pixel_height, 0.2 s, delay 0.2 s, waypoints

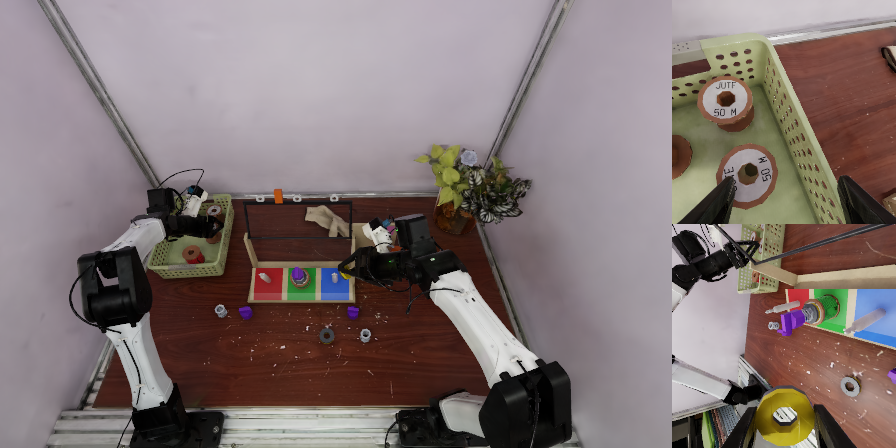R 24 654 398, -80 55 25, 59 79 17, 39. L -408 797 657, 34 71 62, 93 -16 -32, 73. Camera 900, -1 77 63, 100 1 0

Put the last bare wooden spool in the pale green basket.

R333267252490496523461 L213225150513511480501
